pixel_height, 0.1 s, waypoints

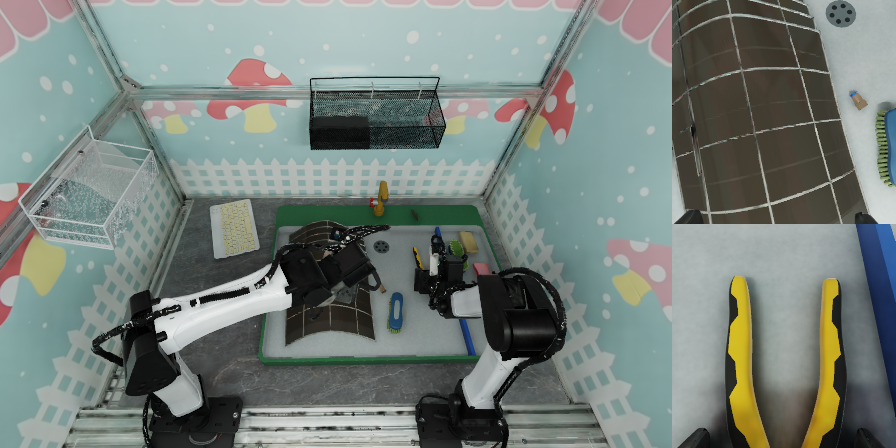R 300 856 514, 0 66 76, 100 0 1, 72. L 6 655 377, 13 81 58, 97 0 -22, 72. Camera 878, 1 77 64, 100 -2 0

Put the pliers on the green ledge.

R428271022501500500501 L335279224500500500500
